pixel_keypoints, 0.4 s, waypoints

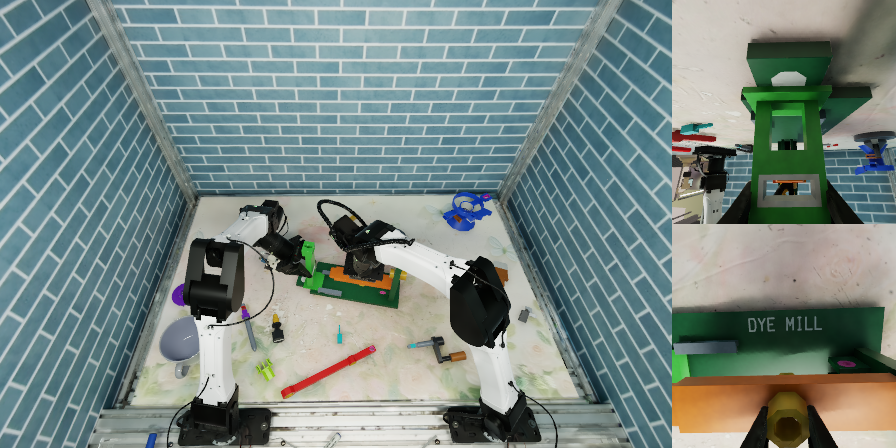R 77 141 927, 4 41 91, 98 15 -12, 26. L -74 126 955, 68 55 48, 19 -76 62, 46. Camera 903, 1 -64 -77

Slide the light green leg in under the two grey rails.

R528556500521574499532577500 L448534499481554496477579501
